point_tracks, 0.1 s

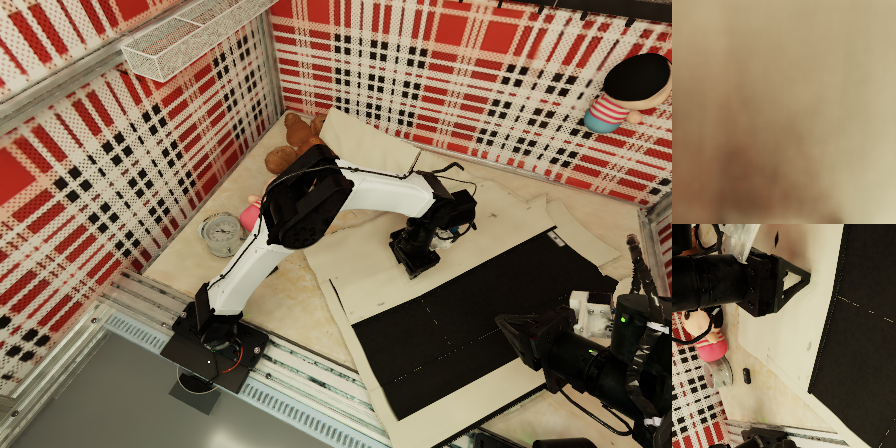R 257 149 499, -36 -16 92, 38 87 31, 0. L 167 101 770, 0 61 79, 43 72 -55, 45. Camera 700, 0 -60 -80
0: (590.4, 366.6, 0.389)
1: (504.0, 317.0, 0.496)
2: (506.9, 327.3, 0.502)
10: (417.9, 237.3, 0.675)
11: (415.4, 278.4, 0.752)
12: (400.1, 256.4, 0.788)

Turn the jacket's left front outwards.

10: (417.7, 239.0, 0.680)
11: (414.9, 280.0, 0.756)
12: (399.5, 257.8, 0.792)
